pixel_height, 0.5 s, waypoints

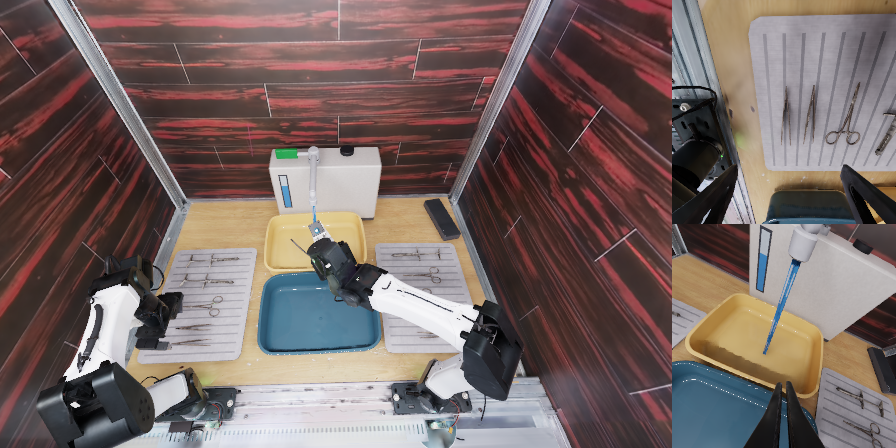R -22 661 456, -18 50 85, 90 -27 34, 5. L -436 767 273, 0 100 -1, -3 1 100, 94. Camera 894, 0 77 63, 100 0 0

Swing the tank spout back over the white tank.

R310225288529528528498 L172329127500500500501
